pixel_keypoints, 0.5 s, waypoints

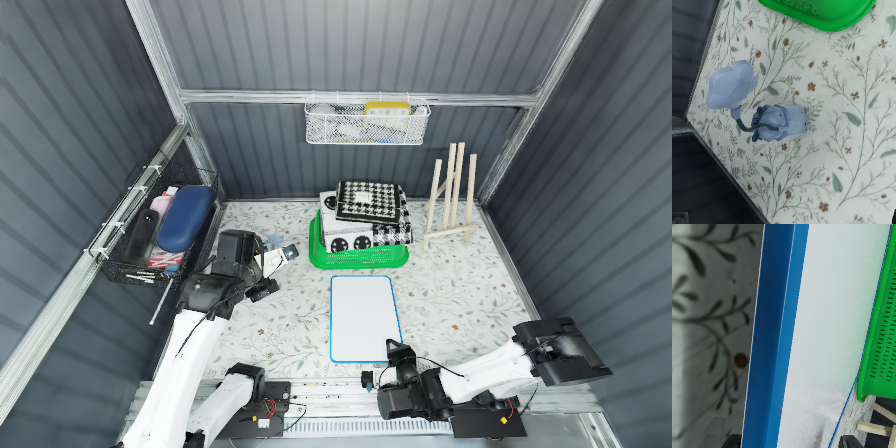R 155 357 780, -25 -24 94, -13 -95 -28, 41. L -189 104 697, 4 -5 100, 44 90 2, 88. Camera 864, 1 -65 -76

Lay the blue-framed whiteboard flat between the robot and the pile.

R576735492560718490553683509 L409577500437591500416530500
